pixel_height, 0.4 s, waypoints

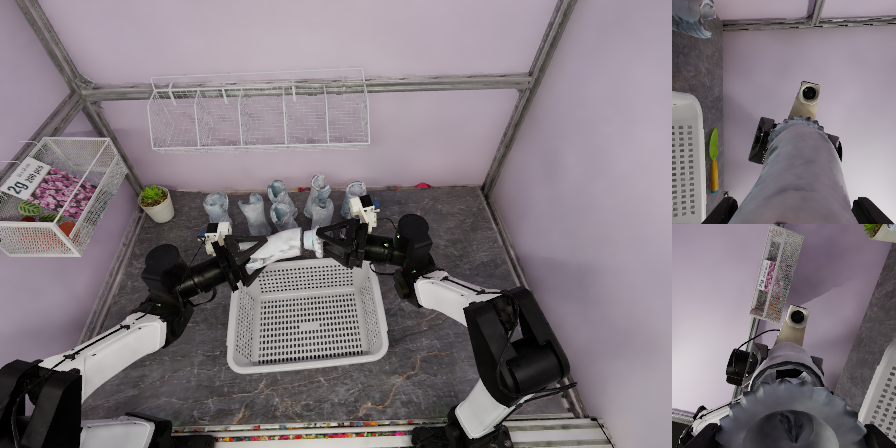R -31 601 456, -98 -4 17, 0 96 27, 70. L -156 609 436, 87 -1 48, 0 -100 -2, 58. Camera 876, -1 77 64, 100 1 0

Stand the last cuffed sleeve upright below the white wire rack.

R318241274500500500459 L264251266500499500459
